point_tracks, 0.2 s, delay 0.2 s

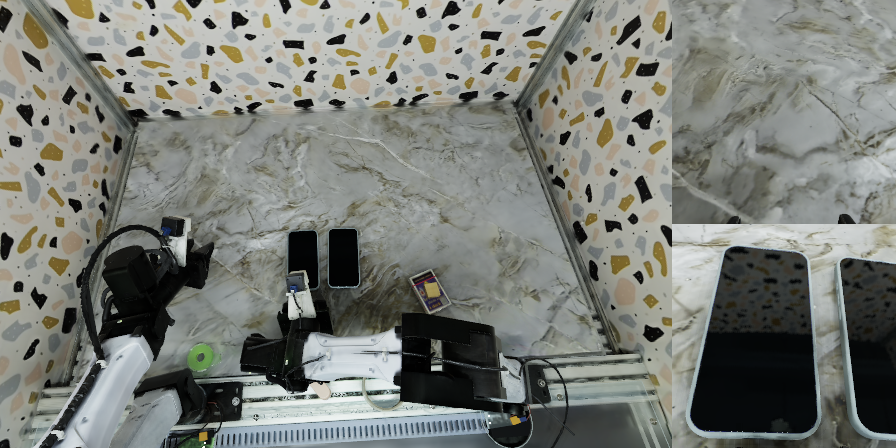R -58 155 752, 2 -50 87, 99 -12 -9, 41. L -291 47 737, 19 -51 83, 98 19 -11, 41. Camera 775, -1 -45 -89
0: (303.8, 338.5, 0.648)
1: (295.9, 296.7, 0.755)
2: (323.2, 294.0, 0.749)
10: (165.7, 283.1, 0.637)
11: (213.1, 249.0, 0.734)
12: (186.7, 243.5, 0.741)

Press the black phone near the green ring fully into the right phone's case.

0: (299.5, 344.0, 0.618)
1: (289.2, 296.0, 0.718)
2: (318.1, 294.2, 0.716)
10: (165.6, 283.3, 0.637)
11: (213.0, 249.1, 0.734)
12: (186.6, 243.6, 0.741)
